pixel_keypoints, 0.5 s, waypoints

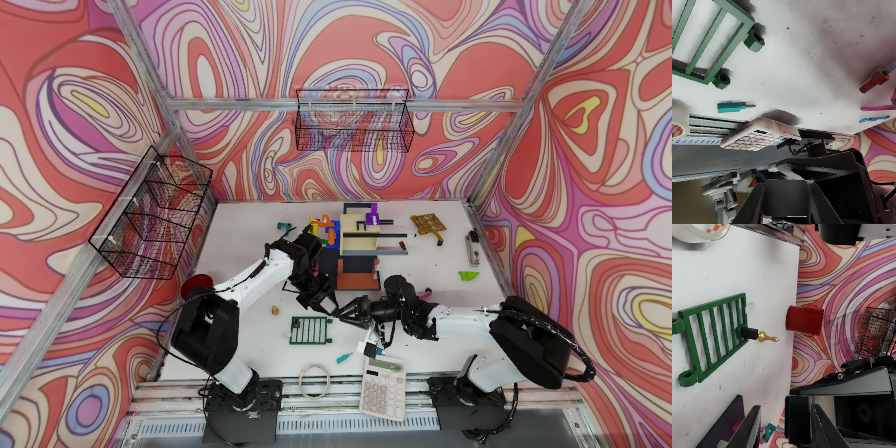R 17 260 774, -95 20 23, -31 -58 -75, 31. L -14 238 781, 57 71 41, 68 -69 26, 27. Camera 890, 1 -64 -77

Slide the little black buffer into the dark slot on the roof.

R547626498508639501501628492 L469585499498621493493629503
